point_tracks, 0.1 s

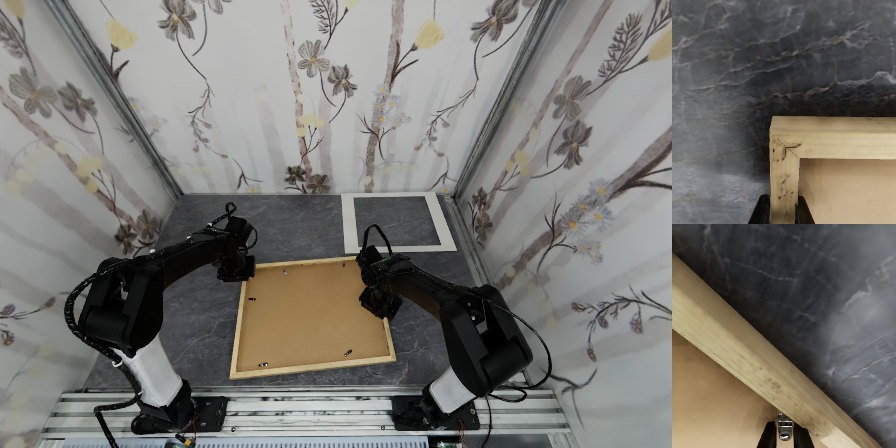R 122 260 790, 1 64 77, 81 44 -38, 8. L -293 171 860, -2 53 85, 100 -7 7, 13. Camera 803, 1 -64 -77
0: (382.4, 294.2, 0.698)
1: (373.3, 309.7, 0.795)
2: (381.6, 315.0, 0.785)
10: (233.0, 262.3, 0.758)
11: (249.6, 277.1, 0.861)
12: (239.0, 278.0, 0.859)

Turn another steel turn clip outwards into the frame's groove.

0: (382.3, 294.0, 0.698)
1: (374.3, 310.3, 0.794)
2: (380.3, 313.9, 0.787)
10: (233.0, 262.3, 0.758)
11: (247.5, 277.3, 0.860)
12: (241.1, 277.8, 0.859)
